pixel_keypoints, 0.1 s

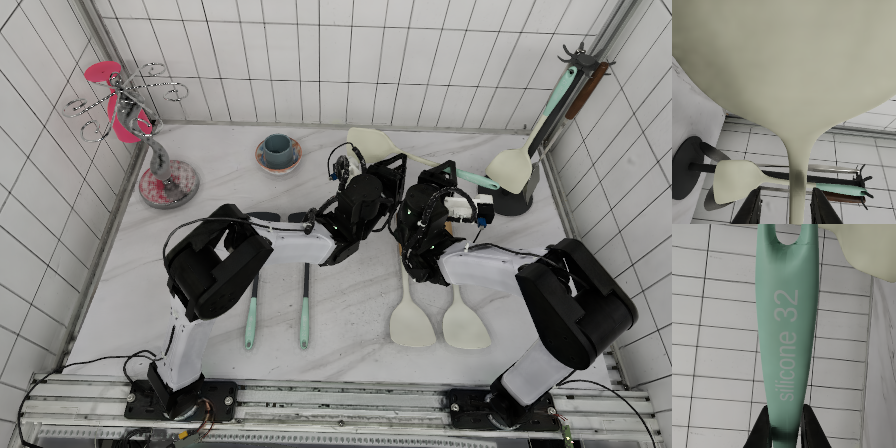R 226 -109 811, 52 -71 47, 6 58 81, 13. L 134 -122 836, 53 -69 50, -5 -61 -79, 28. Camera 850, 2 -54 -84

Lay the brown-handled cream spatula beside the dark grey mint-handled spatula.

R588482501613414508612424495 L541460501569390503568412497
